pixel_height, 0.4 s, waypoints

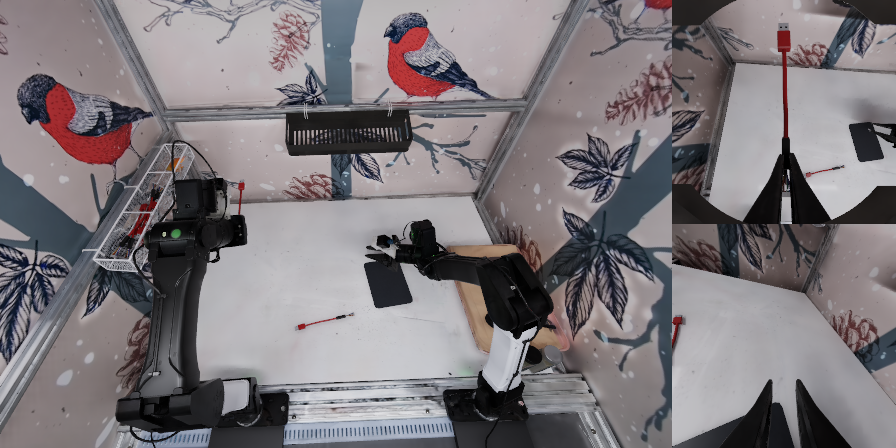R 100 770 515, -89 34 30, 20 -29 94, 25. L -249 541 428, 2 75 66, 100 -7 6, 7. Camera 891, -1 77 64, 100 1 0

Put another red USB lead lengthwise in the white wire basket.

R370250090447533492501 L188241380477499551493
